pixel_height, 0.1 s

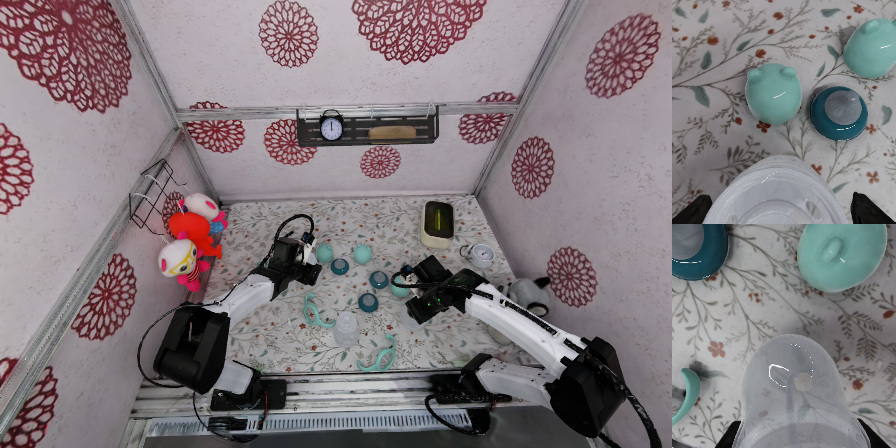R 230 791 338, -13 97 22, 85 0 52, 58. L -105 788 491, 34 70 63, 88 0 -48, 80. Camera 895, -1 76 64, 100 2 0

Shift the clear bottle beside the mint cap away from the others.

R418308105500499500482 L302266139496497500501
